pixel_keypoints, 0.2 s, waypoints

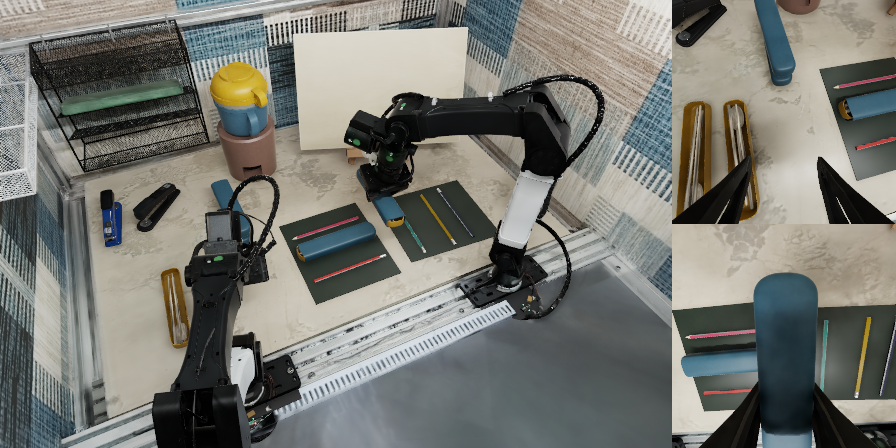R 100 -69 1050, -9 48 87, 94 -24 23, 45. L -196 90 926, -8 7 99, 98 -17 9, 67. Camera 851, 0 -67 -74

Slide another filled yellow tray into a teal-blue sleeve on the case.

R551409497534453503541448496 L386600497416598499370614489
